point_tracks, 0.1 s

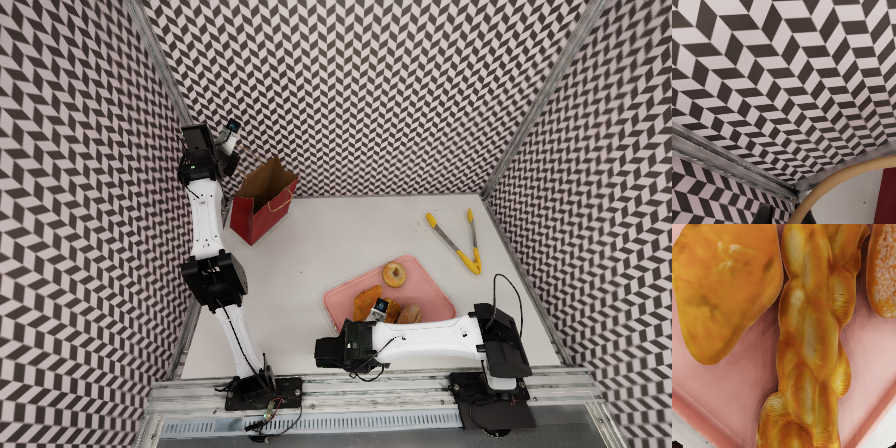R 88 307 751, 18 17 97, 91 34 -23, 94. L -327 -217 835, -6 -45 89, 85 45 28, 8. Camera 881, 0 -62 -78
0: (364.9, 348.6, 0.634)
1: (349.0, 327.9, 0.763)
2: (388.1, 346.2, 0.738)
10: (214.7, 162.1, 0.728)
11: (232.4, 154.6, 0.839)
12: (223.4, 149.7, 0.831)

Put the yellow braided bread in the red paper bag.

0: (367.0, 349.8, 0.633)
1: (352.7, 328.7, 0.763)
2: (392.4, 346.4, 0.733)
10: (214.7, 162.1, 0.728)
11: (232.2, 154.5, 0.838)
12: (223.5, 149.8, 0.831)
